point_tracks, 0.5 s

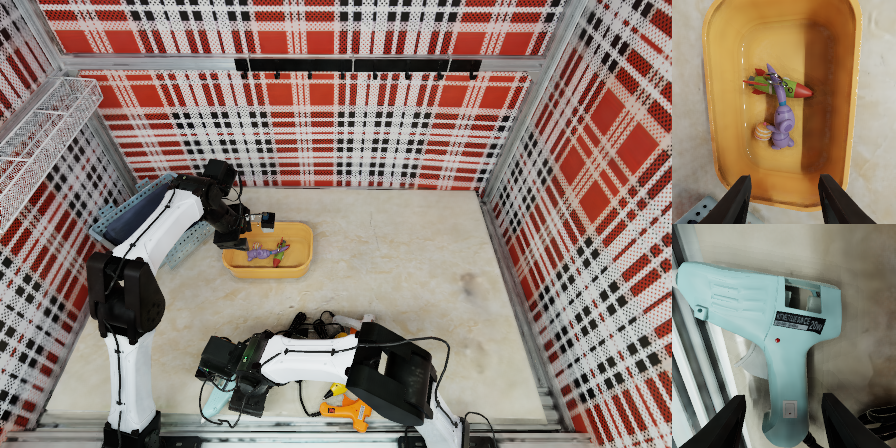R -186 371 816, -23 59 77, 17 -76 63, 55. L -232 36 955, 26 44 86, 0 89 -46, 48. Camera 894, 1 -64 -77
0: (254.8, 377.8, 0.724)
1: (246.0, 411.1, 0.792)
2: (256.6, 375.4, 0.840)
10: (221.0, 216.8, 0.852)
11: (244.2, 250.3, 0.939)
12: (247.1, 226.4, 0.970)

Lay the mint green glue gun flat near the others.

0: (255.9, 379.7, 0.729)
1: (247.4, 412.6, 0.798)
2: (258.0, 376.9, 0.846)
10: (231.5, 225.0, 0.823)
11: (252.1, 262.4, 0.904)
12: (255.3, 238.0, 0.940)
